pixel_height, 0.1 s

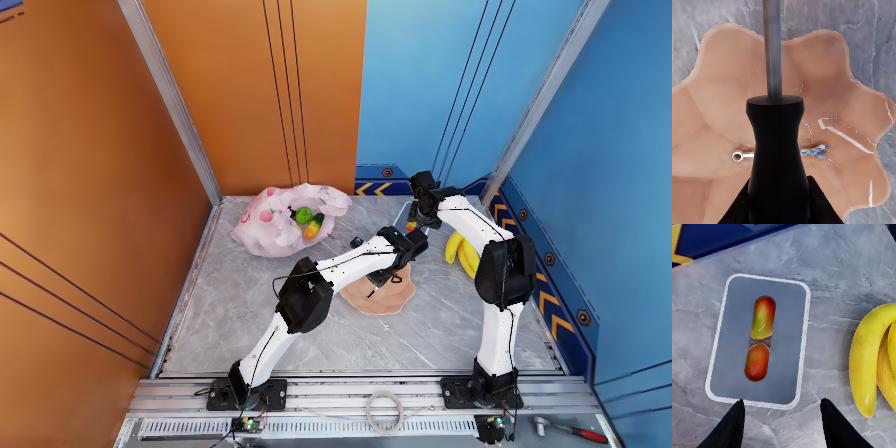R 302 722 638, 23 84 50, 92 -2 -38, 56. L 124 764 452, -13 94 33, 68 -15 71, 36. Camera 876, 0 76 65, 100 0 0

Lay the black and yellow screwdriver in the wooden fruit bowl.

R424219154500500500501 L376278064498503511494
